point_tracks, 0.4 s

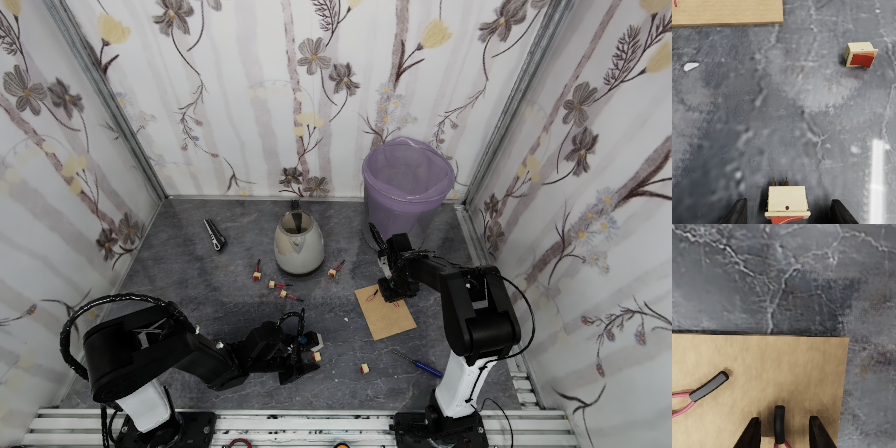R 165 211 941, -7 50 86, 95 -24 22, 27. L -61 348 822, 75 24 61, 27 73 -62, 42. Camera 864, 2 -65 -76
0: (401.8, 281.0, 0.837)
1: (384.5, 297.2, 0.936)
2: (398.7, 292.7, 0.946)
10: (271.8, 359.3, 0.749)
11: (315.2, 370.4, 0.803)
12: (309.7, 346.5, 0.841)

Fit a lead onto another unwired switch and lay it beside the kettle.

0: (400.7, 281.5, 0.843)
1: (383.3, 297.8, 0.941)
2: (397.2, 293.3, 0.952)
10: (274.0, 357.8, 0.748)
11: (317.7, 368.6, 0.802)
12: (311.8, 344.7, 0.841)
